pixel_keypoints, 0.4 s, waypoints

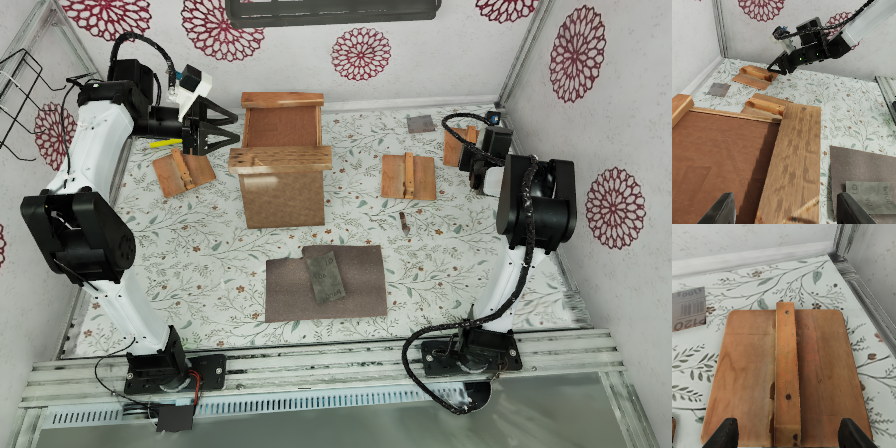R 370 -192 1034, 16 -44 88, 98 15 -11, 53. L -204 -187 769, 94 1 33, 20 79 -58, 55. Camera 861, -2 -53 -85

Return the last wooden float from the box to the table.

R649411498625386498657393497 L329349500397378498395338502
